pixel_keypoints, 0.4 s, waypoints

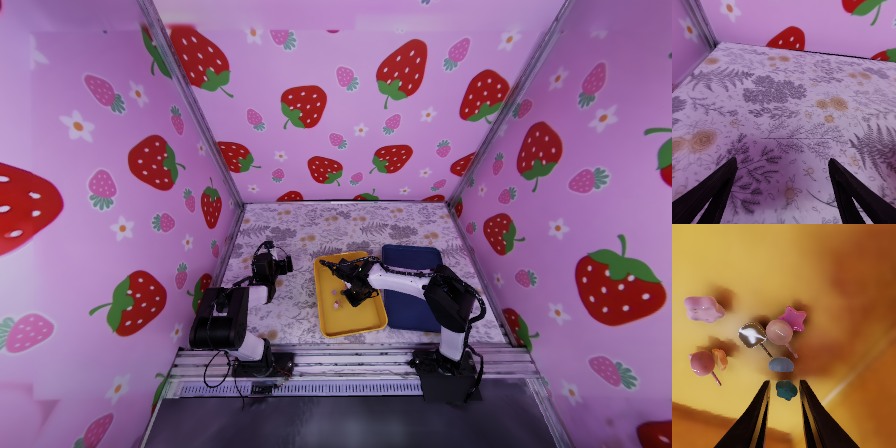R 81 295 872, -4 58 81, 81 -46 36, 31. L -248 145 946, -1 -35 94, 100 -10 -2, 93. Camera 889, 0 -63 -78

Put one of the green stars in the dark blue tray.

R524596510517618509524609504 L435574500
